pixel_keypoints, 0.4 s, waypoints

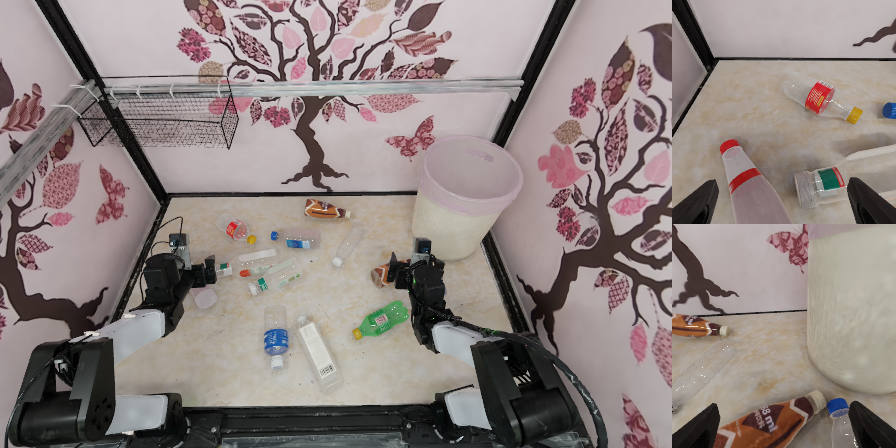R 202 91 882, 1 -56 83, 100 3 1, 89. L -389 99 900, -8 -40 92, 100 -3 7, 89. Camera 887, -1 -63 -77

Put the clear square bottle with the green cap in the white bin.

R563571489536525494576538505 L342571496386551494348537508
